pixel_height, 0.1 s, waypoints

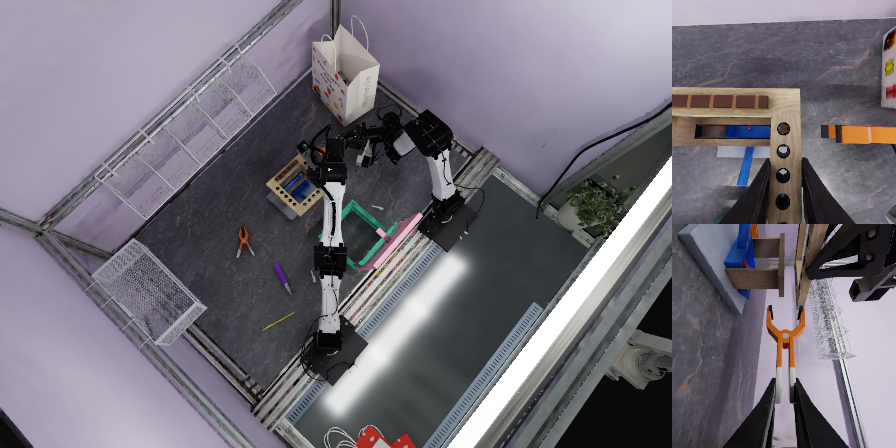R 22 1385 691, -99 0 -14, 0 -100 1, 17. L -68 1344 559, -40 83 38, 69 0 72, 28. Camera 1498, 0 96 27, 100 0 0

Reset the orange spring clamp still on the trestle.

R341140113501500500483 L314170155500500500472
